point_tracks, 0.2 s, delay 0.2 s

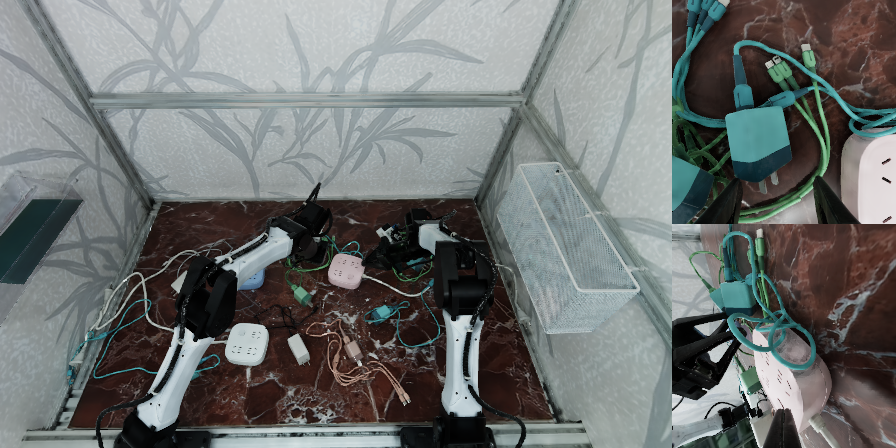R 87 113 1016, -84 32 44, 53 61 58, 0. L -67 91 1043, 13 27 95, 95 23 -19, 50. Camera 902, 0 -64 -77
0: (404.3, 251.2, 0.963)
1: (364.2, 261.2, 1.010)
2: (367.6, 265.0, 1.022)
10: (304.9, 246.1, 0.928)
11: (324.8, 257.5, 1.036)
12: (302.4, 251.7, 1.050)

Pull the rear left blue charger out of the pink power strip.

0: (405.5, 249.6, 0.959)
1: (365.2, 259.5, 1.006)
2: (368.5, 263.3, 1.018)
10: (305.9, 246.7, 0.929)
11: (325.6, 258.5, 1.036)
12: (303.1, 252.6, 1.050)
